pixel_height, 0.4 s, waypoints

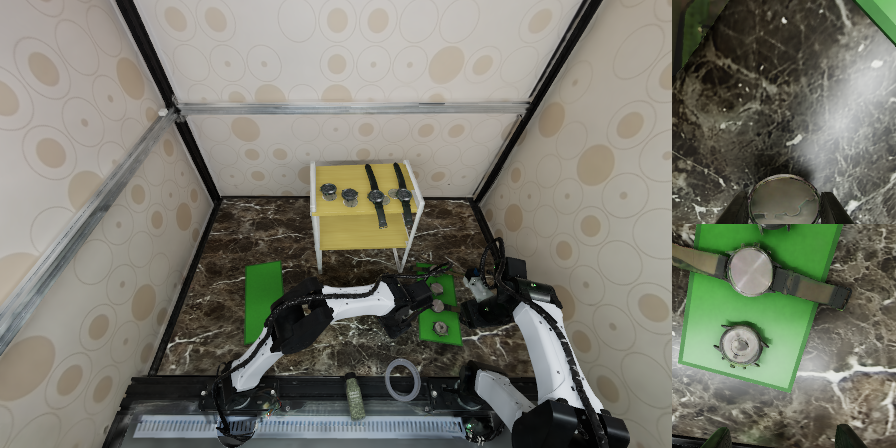R 383 750 285, -6 98 19, 99 3 13, 55. L 172 847 299, 12 99 7, 52 0 -86, 39. Camera 876, 1 77 64, 100 -1 0

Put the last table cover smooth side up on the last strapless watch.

R456317139521526533499 L386314098500496469497
